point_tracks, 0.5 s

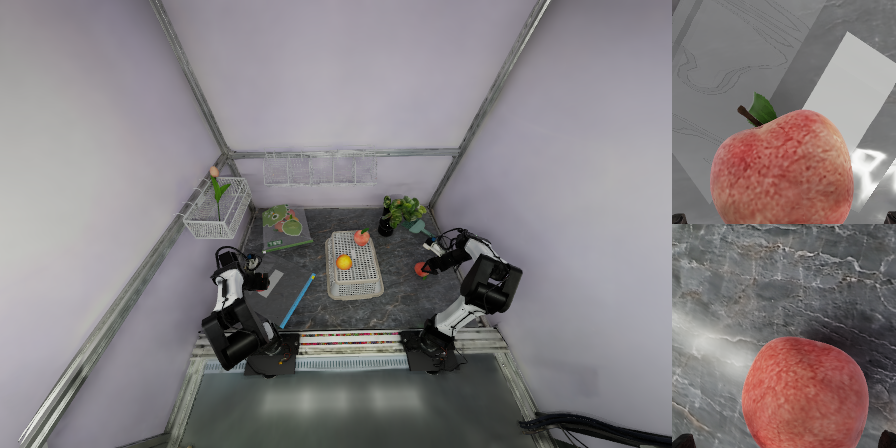R 437 200 880, -42 47 77, 82 -18 55, 90. L -348 265 831, 5 40 91, 100 -9 -1, 90. Camera 884, 0 -64 -77
0: (452.4, 258.3, 0.787)
1: (422.7, 270.5, 0.849)
2: (435.5, 263.4, 0.910)
10: (243.7, 280.6, 0.721)
11: (269.6, 283.0, 0.830)
12: (245.0, 285.2, 0.831)

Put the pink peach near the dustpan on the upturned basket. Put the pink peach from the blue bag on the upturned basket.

0: (447.0, 260.5, 0.817)
1: (418.6, 271.9, 0.880)
2: (431.4, 265.0, 0.941)
10: (246.6, 280.9, 0.746)
11: (271.1, 282.7, 0.856)
12: (246.9, 284.9, 0.856)
